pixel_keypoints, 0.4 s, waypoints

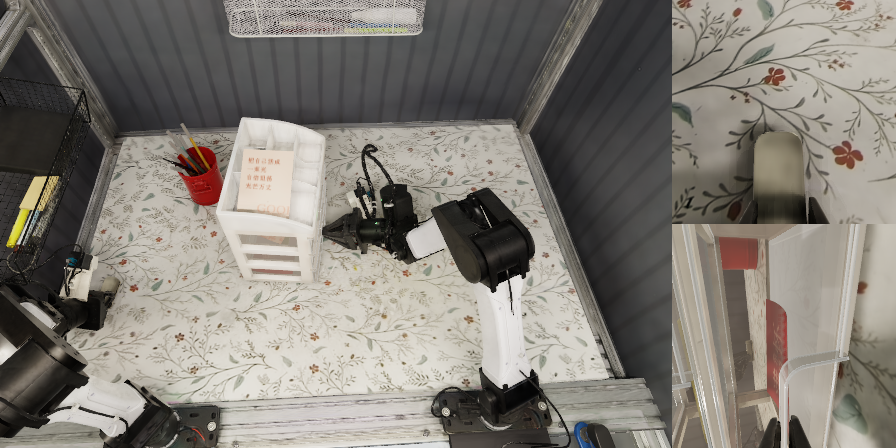R -23 19 945, -95 3 32, 29 53 80, 3. L -497 155 874, 6 -15 99, 99 13 -4, 28. Camera 851, 0 -53 -85

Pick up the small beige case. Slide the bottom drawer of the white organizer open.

R553514497500517498502522492 L221651467268620473259618472
